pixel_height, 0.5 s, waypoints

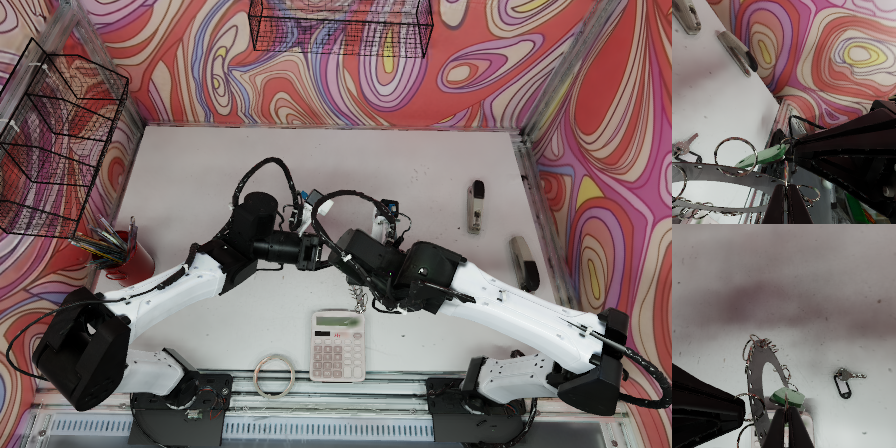R 69 696 330, -13 78 61, 98 20 -5, 2. L 24 707 338, 98 21 -5, 16 -84 -53, 2. Camera 932, 1 87 50, 100 -1 0

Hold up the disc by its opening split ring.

R370256237469501503498 L345258226485507501498
